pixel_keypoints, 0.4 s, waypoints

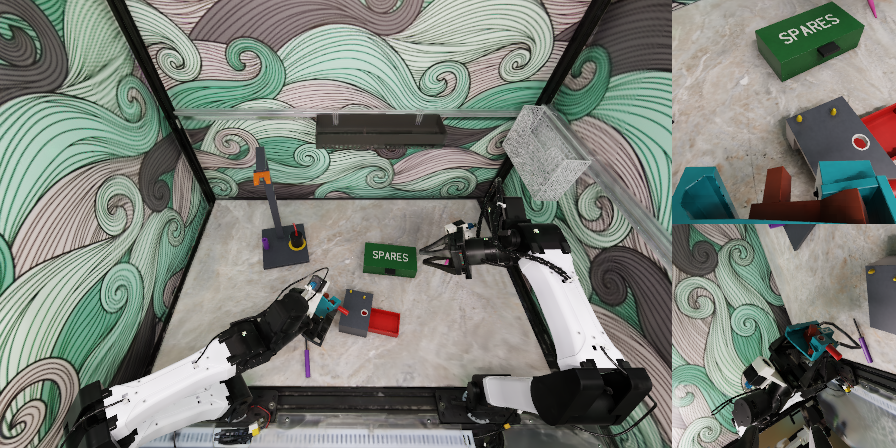R 209 75 675, -87 15 48, 38 82 42, 27. L -39 205 760, 50 -17 85, 79 48 -37, 84. Camera 879, 0 -64 -77

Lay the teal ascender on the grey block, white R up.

R647540500587536498593563502 L468638478516622462491579449
